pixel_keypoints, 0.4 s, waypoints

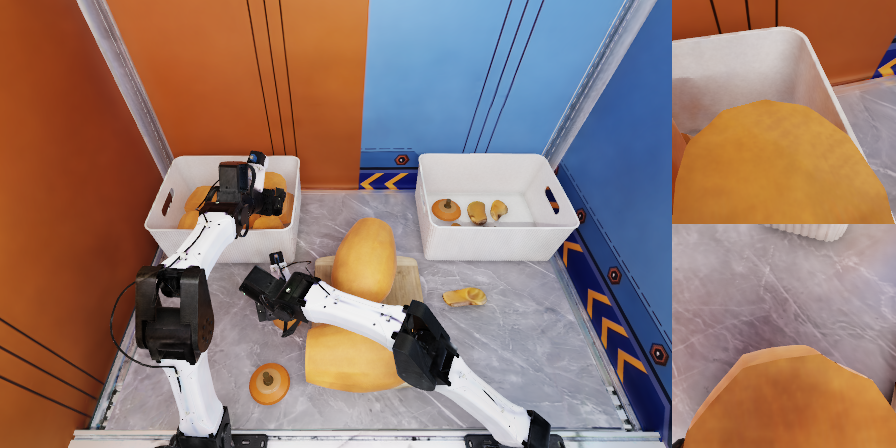R -124 187 918, -14 13 98, 96 -21 16, 93. L -179 -81 960, 24 -27 93, 96 18 -19, 86. Camera 873, -1 -65 -76

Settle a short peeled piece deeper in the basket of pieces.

R451618500428620500473604500 L416470543448448534421440525
